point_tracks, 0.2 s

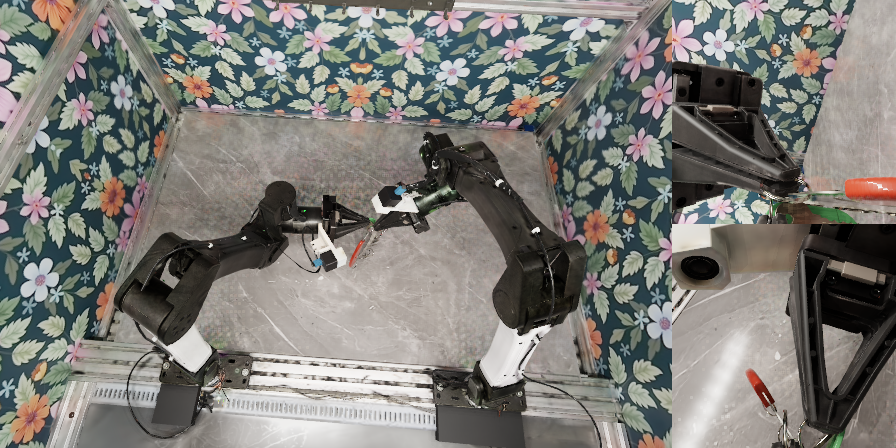R 95 3 749, -78 47 41, -31 -86 41, 1. L 56 -5 753, 100 3 8, -8 56 82, 2. Camera 884, 0 -41 -91
0: (430.1, 197.1, 0.699)
1: (382.0, 229.6, 0.744)
2: (378.5, 221.1, 0.753)
10: (306.4, 220.0, 0.744)
11: (361.5, 224.4, 0.762)
12: (362.9, 218.7, 0.744)

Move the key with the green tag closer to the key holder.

0: (430.3, 196.0, 0.700)
1: (382.4, 228.2, 0.746)
2: (379.0, 220.2, 0.754)
10: (307.4, 211.3, 0.748)
11: (360.6, 229.2, 0.749)
12: (362.0, 224.4, 0.732)
